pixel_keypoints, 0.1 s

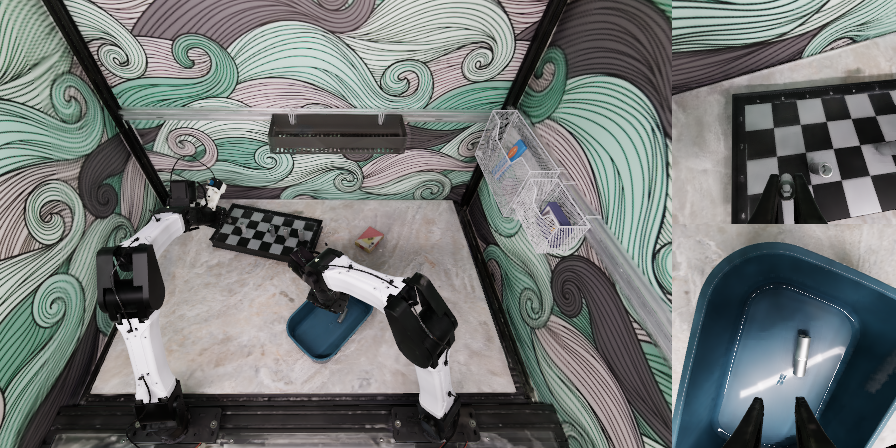R -9 225 895, 11 50 86, 92 28 -28, 25. L -361 -31 1046, 30 -7 95, 93 25 -28, 11. Camera 909, 1 -65 -76

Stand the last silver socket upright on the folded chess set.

R494607521494621521510633513 L366492511392493513387490509
